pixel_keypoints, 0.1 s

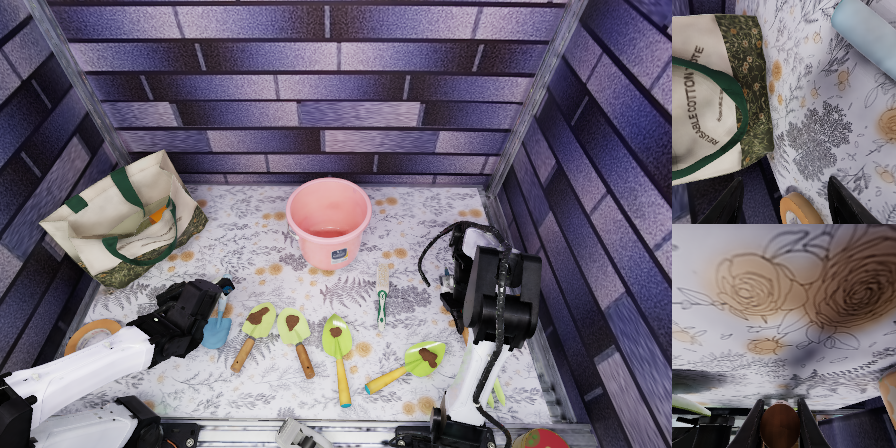R 308 247 890, 11 91 41, 98 -17 10, 22. L -362 171 870, -44 -22 87, 35 85 39, 59. Camera 881, 0 -64 -77

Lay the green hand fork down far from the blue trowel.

R629600505625668496632666494 L348643498351628498333586492
